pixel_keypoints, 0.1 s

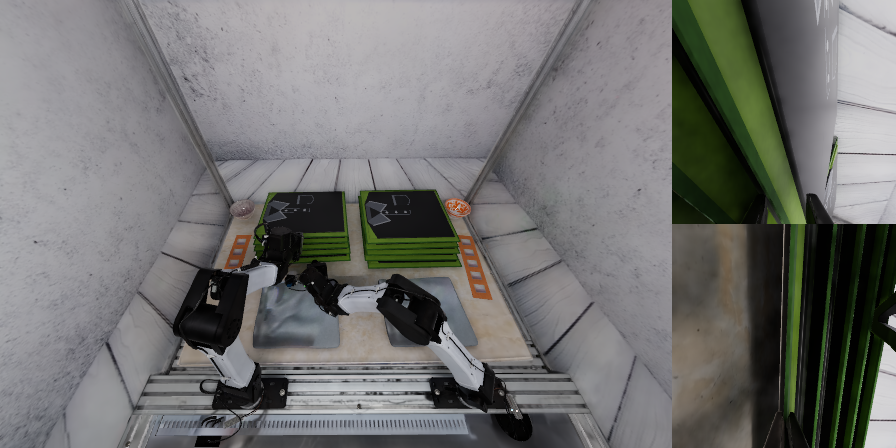R -81 150 870, -22 -44 87, -5 -88 -46, 4. L -142 51 876, 19 -34 92, 15 -91 -37, 22. Camera 801, -1 -66 -75

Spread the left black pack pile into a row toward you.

R485589501479561498479556504 L452540499463513503462524498
